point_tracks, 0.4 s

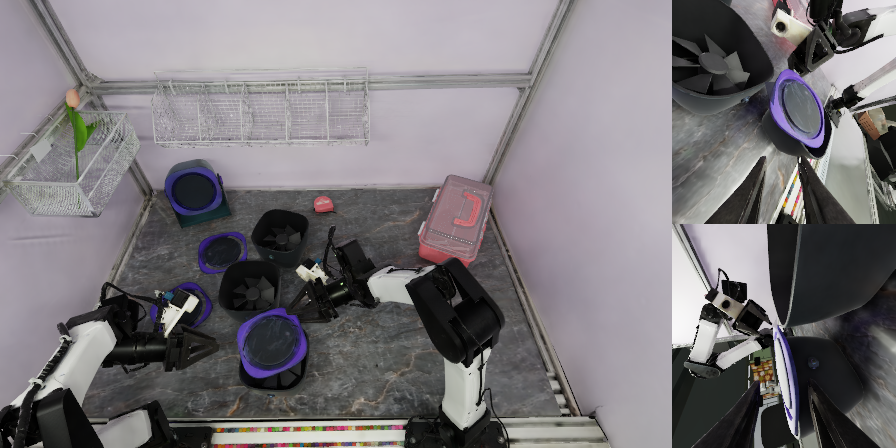R -93 204 798, -90 42 -6, 22 58 78, 44. L -266 255 744, 85 14 50, 50 3 -86, 30. Camera 855, -1 -64 -77
0: (342.7, 290.8, 0.806)
1: (290.4, 308.3, 0.773)
2: (299.2, 319.0, 0.823)
10: (146.5, 346.9, 0.683)
11: (212.7, 348.6, 0.722)
12: (208.1, 340.9, 0.765)

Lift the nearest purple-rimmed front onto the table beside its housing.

0: (338.5, 290.5, 0.798)
1: (286.8, 309.3, 0.776)
2: (293.4, 316.8, 0.810)
10: (146.5, 346.9, 0.683)
11: (212.7, 348.5, 0.722)
12: (208.2, 340.9, 0.765)
